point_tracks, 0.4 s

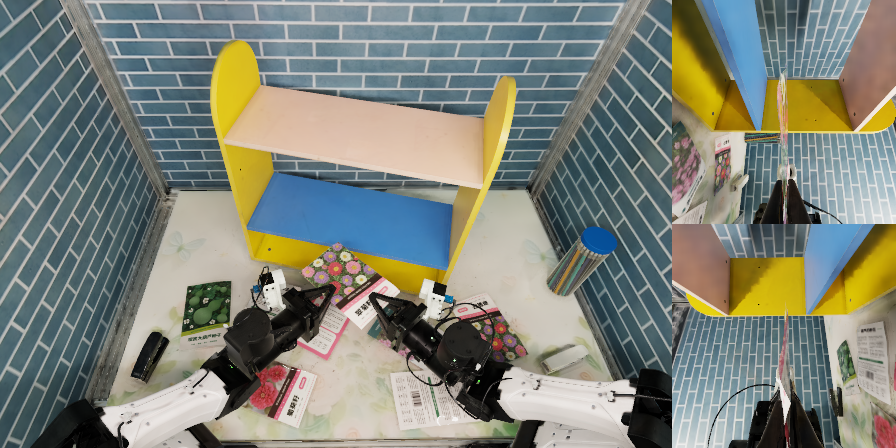R 77 145 746, -70 -55 46, 0 64 77, 7. L -14 131 757, 70 -53 47, 2 -65 -76, 4. Camera 882, 1 -64 -77
0: (426.6, 343.4, 0.691)
1: (376.8, 296.3, 0.735)
2: (375.6, 303.3, 0.756)
10: (281.4, 332.0, 0.700)
11: (329.1, 288.0, 0.748)
12: (329.0, 294.5, 0.766)

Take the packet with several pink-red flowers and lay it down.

0: (432.0, 349.3, 0.687)
1: (382.4, 295.5, 0.717)
2: (380.0, 315.9, 0.776)
10: (281.8, 332.7, 0.700)
11: (329.7, 289.3, 0.749)
12: (329.7, 294.7, 0.764)
